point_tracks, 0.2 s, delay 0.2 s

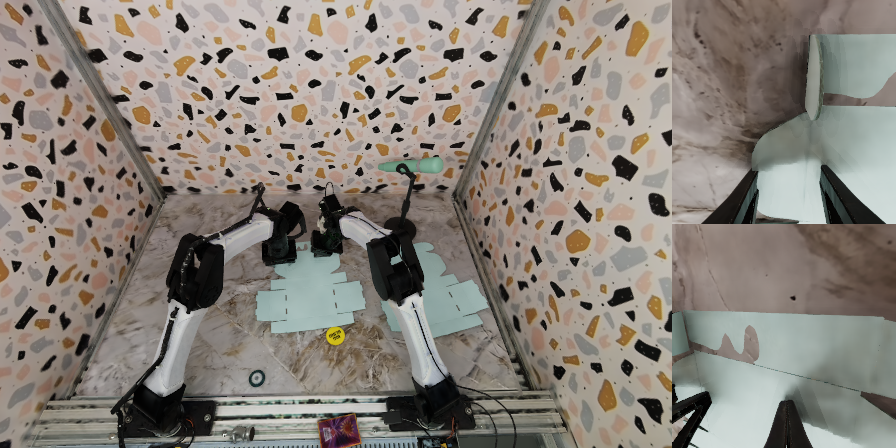R -65 99 1031, -46 50 73, 89 21 41, 0. L -177 128 1003, -6 57 82, 99 -10 14, 42. Camera 858, 1 -66 -75
0: (332.8, 236.8, 0.943)
1: (313.8, 253.2, 1.027)
2: (319.3, 254.2, 1.036)
10: (278.0, 244.4, 0.905)
11: (291.2, 262.1, 1.008)
12: (272.0, 264.4, 0.999)

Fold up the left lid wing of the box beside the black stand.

0: (332.7, 239.4, 0.950)
1: (314.8, 256.0, 1.035)
2: (320.3, 256.9, 1.042)
10: (280.5, 242.4, 0.890)
11: (293.4, 259.9, 0.994)
12: (274.9, 262.0, 0.987)
